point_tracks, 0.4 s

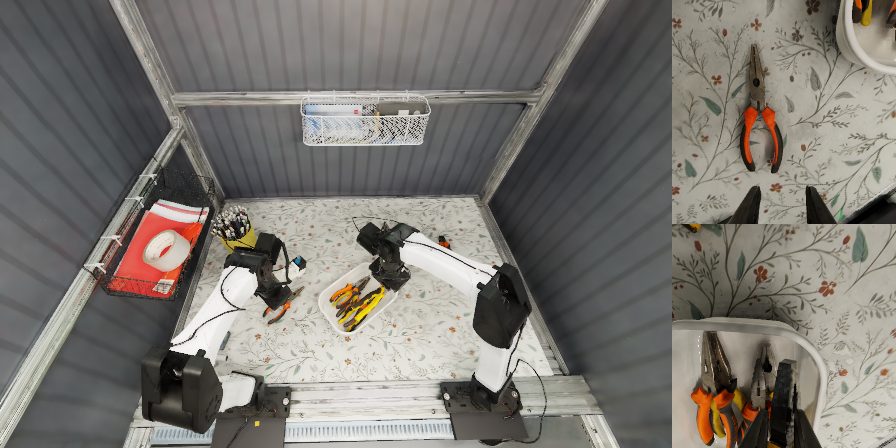R 156 183 833, 9 58 81, 66 57 -48, 15. L -160 213 790, 12 52 85, 71 55 -44, 27. Camera 884, -1 -62 -78
0: (390.0, 266.0, 0.736)
1: (382.8, 280.3, 0.842)
2: (391.5, 288.0, 0.825)
10: (266.4, 283.8, 0.689)
11: (285.6, 303.2, 0.780)
12: (275.5, 292.4, 0.801)

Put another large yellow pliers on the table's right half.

0: (405.6, 265.8, 0.743)
1: (403.3, 279.2, 0.847)
2: (409.4, 282.0, 0.838)
10: (271.0, 282.9, 0.691)
11: (289.7, 301.9, 0.783)
12: (279.2, 291.1, 0.804)
